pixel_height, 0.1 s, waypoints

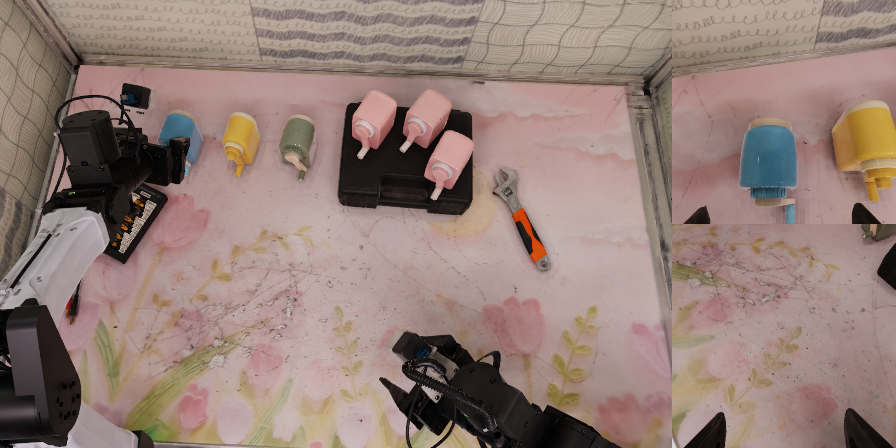R 95 763 82, -60 64 48, 62 -1 78, 69. L -284 775 439, 17 61 77, 98 0 -21, 78. Camera 911, 0 94 35, 100 0 0

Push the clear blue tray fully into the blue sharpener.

R404364147501500500501 L156149151499500500501
